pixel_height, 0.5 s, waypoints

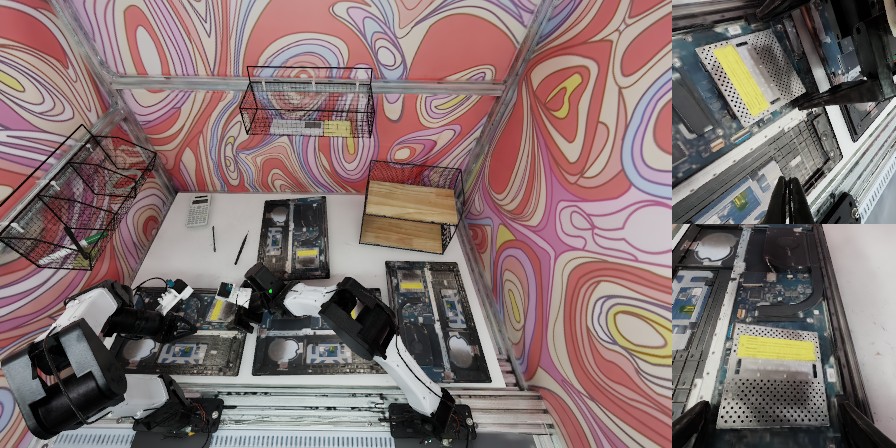R -289 821 349, -81 59 1, 2 1 100, 92. L -375 768 274, 62 77 15, 75 -52 -40, 0. Camera 846, 0 77 64, 100 -1 0

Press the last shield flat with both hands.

R230300069502500502459 L200317074500501500500
